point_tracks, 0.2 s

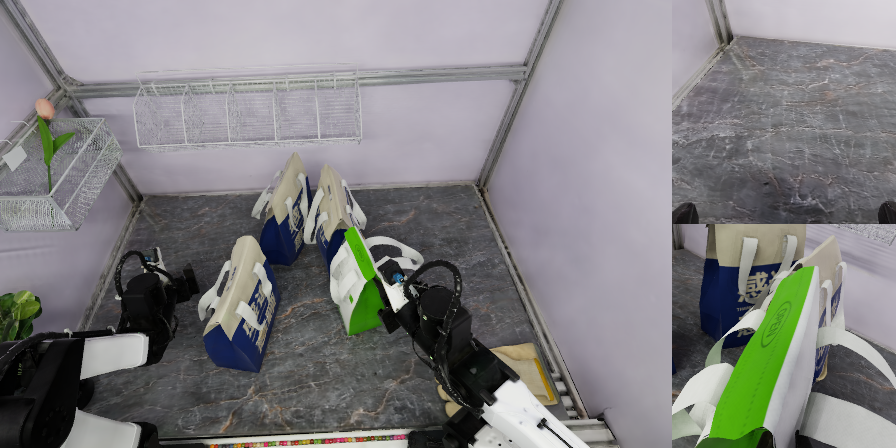R 88 111 686, -47 -47 75, 82 -54 17, 10. L -413 121 854, -28 -45 85, 96 -21 20, 95. Camera 824, -2 -64 -77
0: (419.8, 321.4, 0.597)
1: (374.3, 284.5, 0.684)
2: (386.2, 276.0, 0.689)
10: (161.0, 304.5, 0.752)
11: (192.6, 267.6, 0.865)
12: (143.6, 278.8, 0.842)

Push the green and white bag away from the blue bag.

0: (426.3, 315.0, 0.585)
1: (380.5, 277.7, 0.673)
2: (391.0, 270.3, 0.678)
